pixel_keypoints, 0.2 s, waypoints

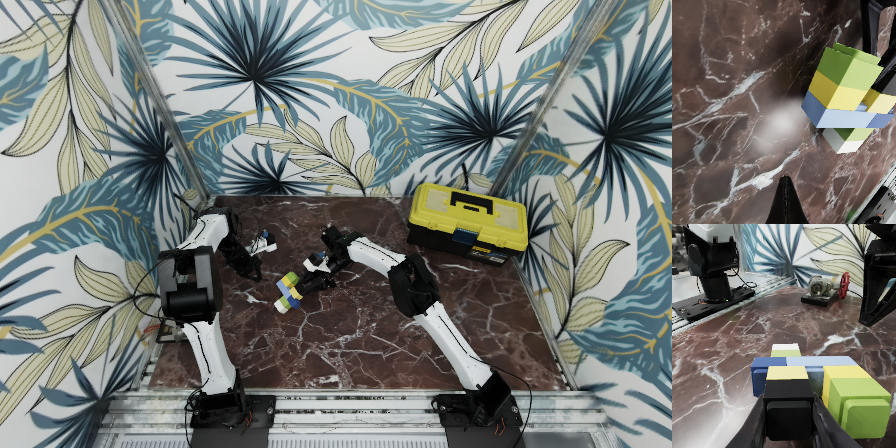R -101 196 917, -79 57 -23, -59 -62 52, 31. L -237 165 914, 38 71 59, 67 23 -71, 0. Camera 885, 1 -63 -78

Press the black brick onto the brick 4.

R498560498469601502464589492 L400543500
